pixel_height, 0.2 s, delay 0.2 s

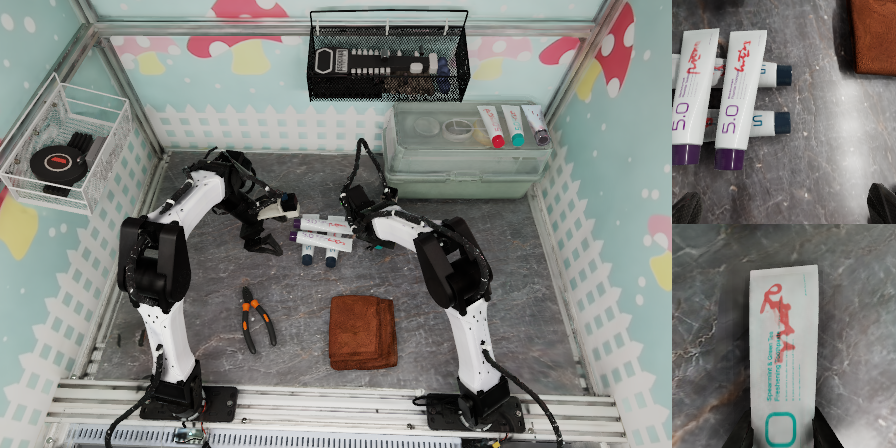R 129 945 605, 28 84 46, 91 -8 -40, 31. L -138 845 538, 60 80 -8, -3 -7 -100, 93. Camera 970, 0 83 56, 100 0 0

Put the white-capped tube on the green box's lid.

R382222054510501504489 L279235124500500500501
